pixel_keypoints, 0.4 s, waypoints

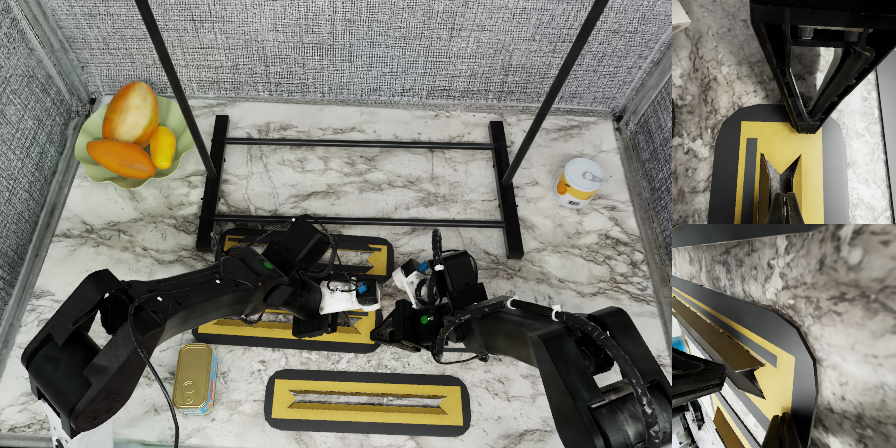R 70 185 909, -73 27 62, 68 38 63, 0. L 11 160 903, 59 44 68, -4 85 -52, 0. Camera 893, 0 -50 -87

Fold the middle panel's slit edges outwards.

R603661509544679516552685514 L463600490510646488511629488
